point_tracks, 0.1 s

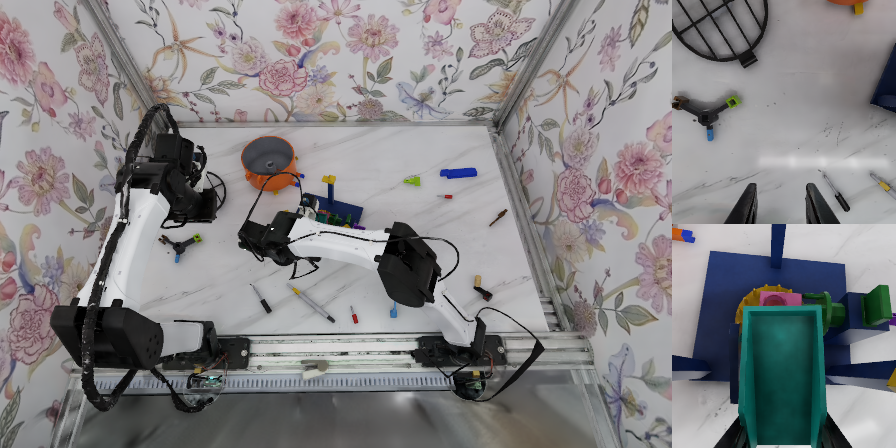R -60 38 903, 25 -10 96, 96 19 -23, 41. L -300 -22 810, -2 21 98, 100 -1 2, 30. Camera 903, 0 -50 -87
0: (295.4, 246.8, 0.788)
1: (301.1, 236.7, 0.910)
2: (323.8, 241.4, 0.897)
10: (182.6, 199.7, 0.693)
11: (215.2, 214.1, 0.810)
12: (192.8, 214.2, 0.809)

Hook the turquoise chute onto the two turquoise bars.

0: (295.1, 243.5, 0.788)
1: (306.4, 230.8, 0.904)
2: (313.8, 232.9, 0.901)
10: (182.6, 199.7, 0.693)
11: (215.0, 214.0, 0.810)
12: (192.9, 214.1, 0.810)
